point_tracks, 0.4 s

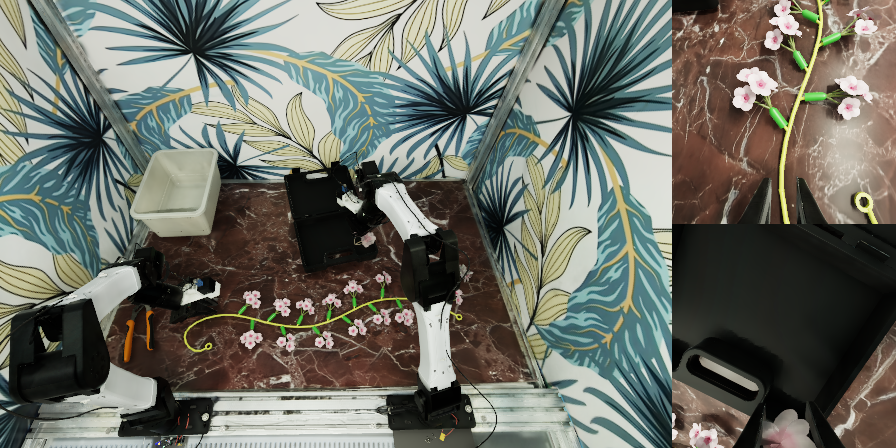R 65 21 966, -22 46 86, 75 -48 46, 29. L -324 218 848, 65 39 65, 13 79 -60, 19. Camera 880, 1 -60 -80
0: (370.6, 210.8, 0.863)
1: (352.0, 235.1, 0.954)
2: (363.8, 226.9, 0.977)
10: (166.4, 296.4, 0.771)
11: (211.3, 314.6, 0.837)
12: (212.8, 300.5, 0.860)

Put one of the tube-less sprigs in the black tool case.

0: (348.6, 206.6, 0.871)
1: (332.2, 225.8, 0.972)
2: (345.2, 221.4, 0.987)
10: (166.4, 296.4, 0.770)
11: (211.2, 314.9, 0.836)
12: (212.8, 300.3, 0.860)
